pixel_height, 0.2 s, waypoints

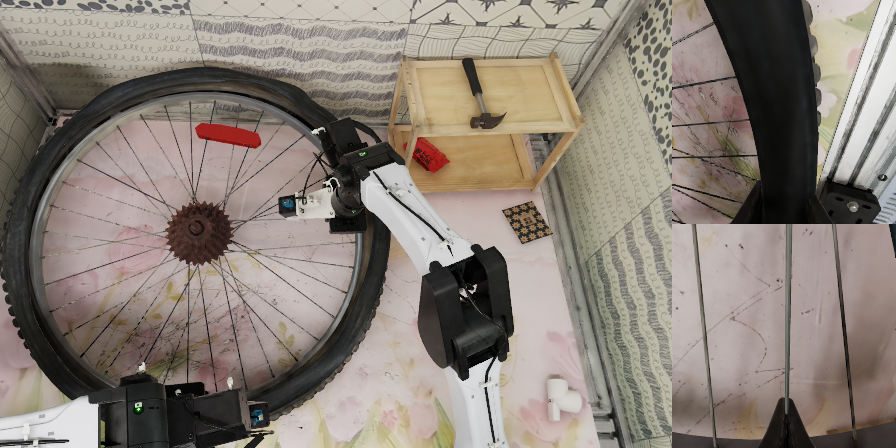R 31 787 439, -17 97 20, -9 -21 97, 3. L -178 771 86, 0 98 21, 11 21 -97, 29. Camera 881, 3 88 47, 100 -4 0

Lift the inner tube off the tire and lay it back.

R336218094500500500497 L198418115501500497495
